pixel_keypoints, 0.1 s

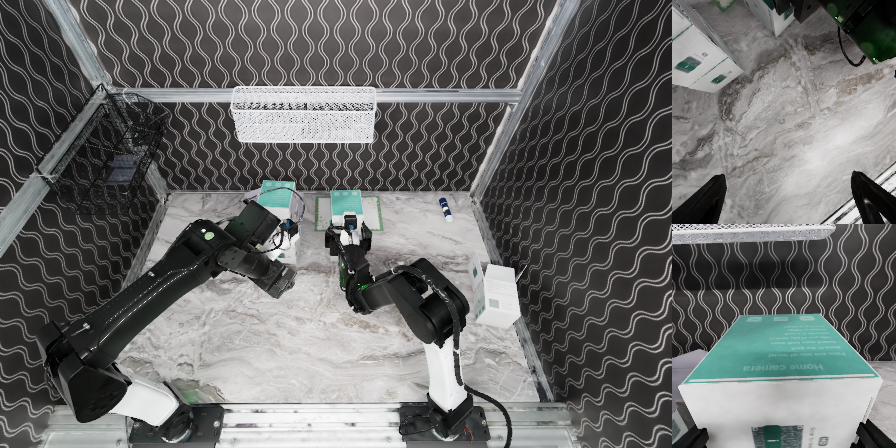R 32 0 947, -3 -78 63, 100 0 4, 81. L -139 112 758, 25 33 91, 78 50 -39, 92. Camera 895, 1 -63 -78

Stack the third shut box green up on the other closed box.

R514557505495502497527502499 L414555500458594498422552502
